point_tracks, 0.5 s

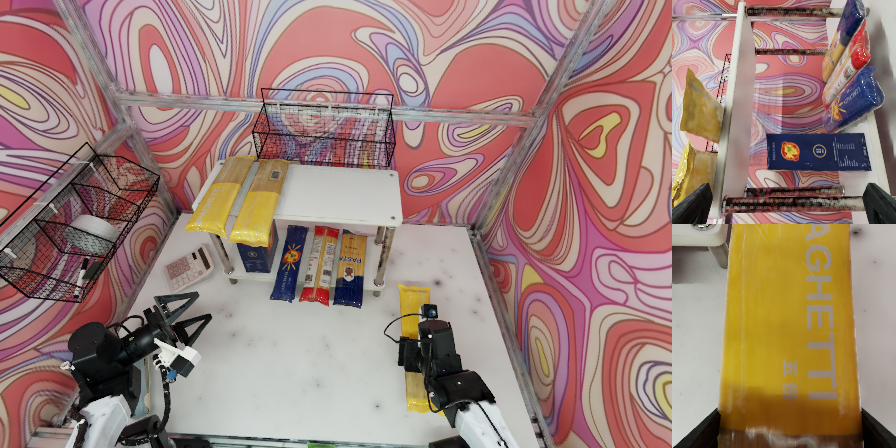R 206 300 760, 3 5 100, 100 8 -3, 77. L -304 187 679, 77 -46 45, -2 68 74, 94. Camera 861, 2 -68 -74
0: (432.9, 364.9, 0.640)
1: (399.2, 343.1, 0.762)
2: (438.8, 346.7, 0.759)
10: (141.8, 342.8, 0.626)
11: (206.2, 320.0, 0.721)
12: (190.4, 295.6, 0.637)

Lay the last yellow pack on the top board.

0: (432.7, 350.7, 0.616)
1: (395.1, 332.9, 0.727)
2: (416.4, 325.8, 0.739)
10: (157.2, 342.9, 0.631)
11: (222.1, 326.9, 0.716)
12: (208.3, 302.8, 0.633)
